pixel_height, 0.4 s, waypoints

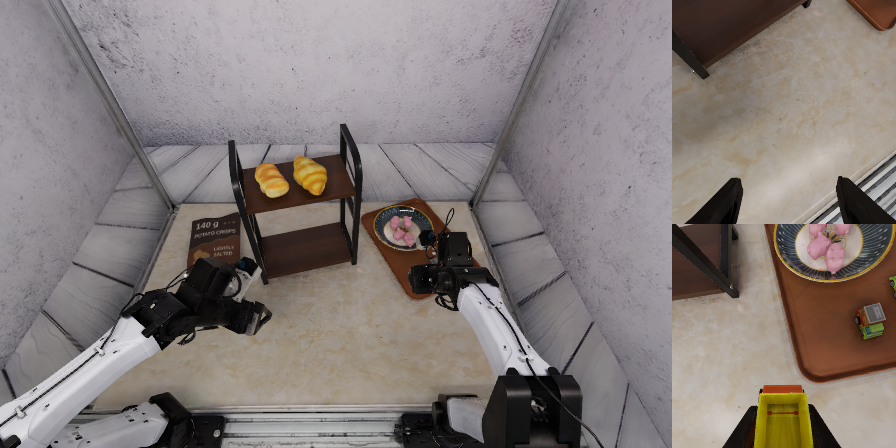R 206 726 454, -22 81 55, 97 15 16, 29. L -193 695 346, 42 81 40, 86 -23 -45, 66. Camera 886, -1 75 66, 100 1 0

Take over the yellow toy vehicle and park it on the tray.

R419273131479474481489 L232321178517508521501
